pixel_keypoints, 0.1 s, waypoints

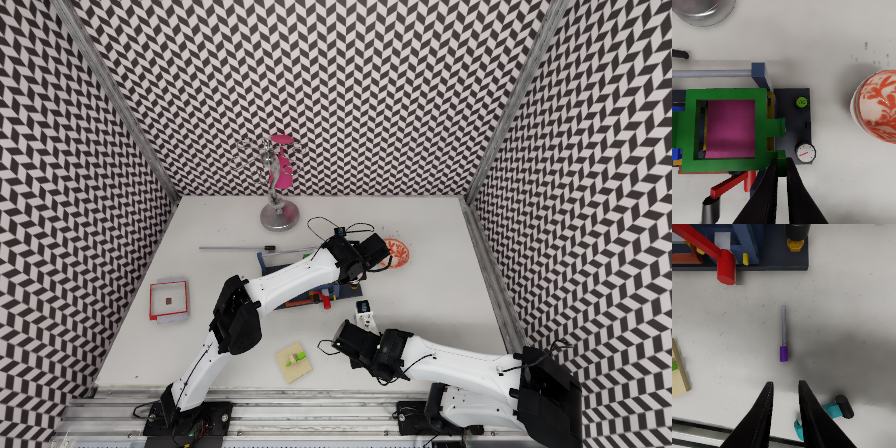R 74 315 802, -8 21 97, 99 -13 11, 28. L 20 135 886, -8 16 98, 99 -14 10, 8. Camera 880, -1 -63 -77

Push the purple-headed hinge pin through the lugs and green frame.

R537692500517682499538676500 L513573508510572507504574508
